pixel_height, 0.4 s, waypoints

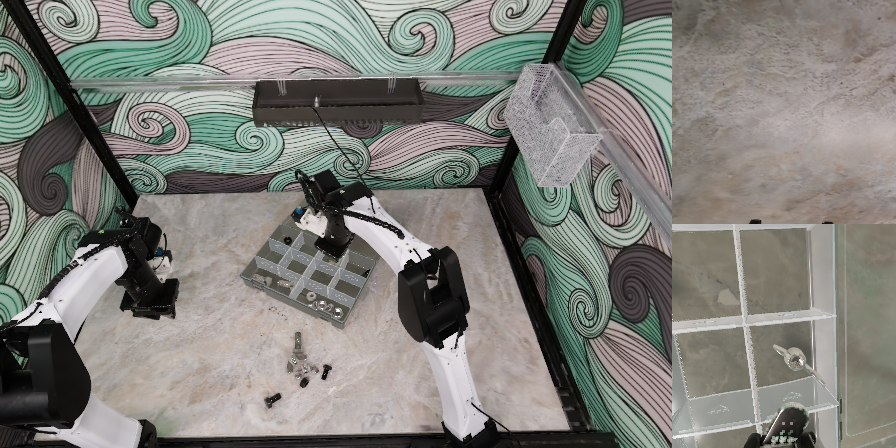R -19 763 569, -13 95 27, 51 -17 85, 19. L -385 764 395, 0 100 -2, 100 0 6, 31. Camera 881, -1 76 65, 100 2 0

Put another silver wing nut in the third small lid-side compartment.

R333246084498495500481 L164315116500500500499
